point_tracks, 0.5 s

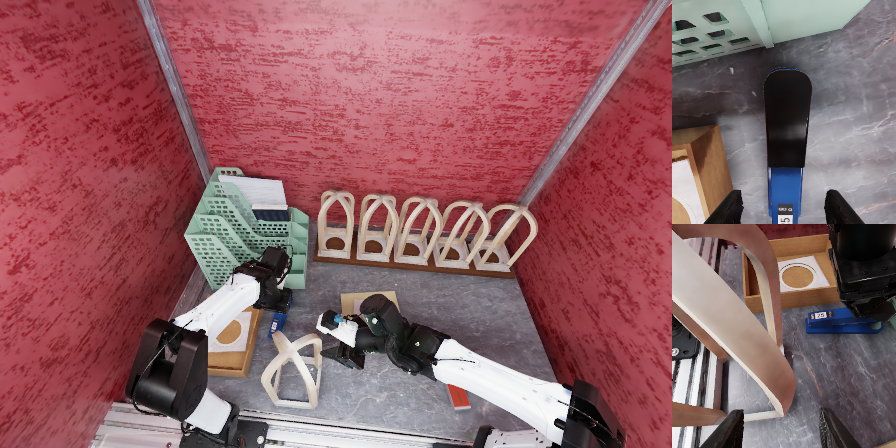R -18 289 680, -81 27 51, 20 -70 69, 44. L -178 244 849, 2 49 87, 98 16 -12, 48. Camera 872, 3 -69 -72
0: (372.2, 340.3, 0.618)
1: (325.6, 356.5, 0.658)
2: (331.4, 330.4, 0.702)
10: (268.0, 293.6, 0.745)
11: (288.1, 306.7, 0.845)
12: (266.7, 302.4, 0.853)

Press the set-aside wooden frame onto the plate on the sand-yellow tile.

0: (361.7, 338.0, 0.636)
1: (317.0, 357.8, 0.668)
2: (320.8, 331.5, 0.712)
10: (268.0, 293.7, 0.745)
11: (288.1, 306.8, 0.845)
12: (266.7, 302.4, 0.853)
